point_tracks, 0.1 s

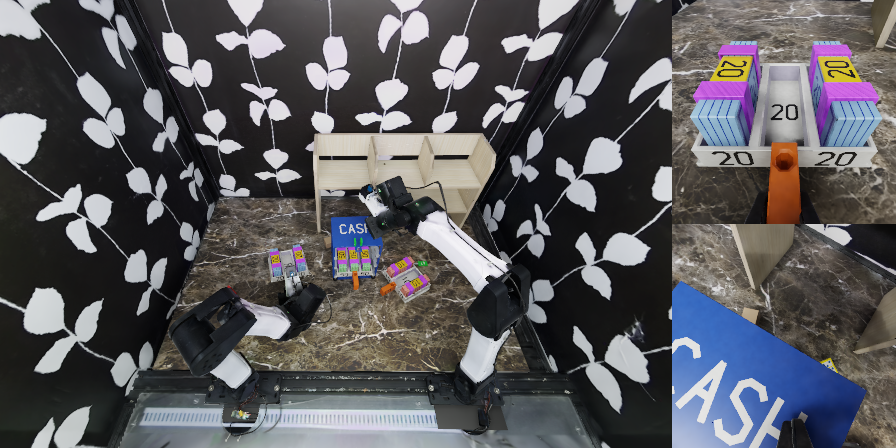R 110 3 859, -34 12 93, 83 -43 36, 2. L -147 203 920, -27 -36 89, 96 -16 23, 16. Camera 883, 1 -64 -77
0: (391.0, 219.6, 0.747)
1: (368.2, 226.5, 0.856)
2: (373.6, 223.5, 0.863)
10: (297.4, 307.0, 0.813)
11: (297.5, 283.4, 0.924)
12: (286.8, 285.7, 0.916)

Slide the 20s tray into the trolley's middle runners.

0: (390.7, 220.6, 0.749)
1: (368.1, 228.4, 0.857)
2: (373.8, 225.2, 0.865)
10: (295.6, 311.1, 0.775)
11: (291.3, 284.6, 0.880)
12: (285.1, 286.3, 0.875)
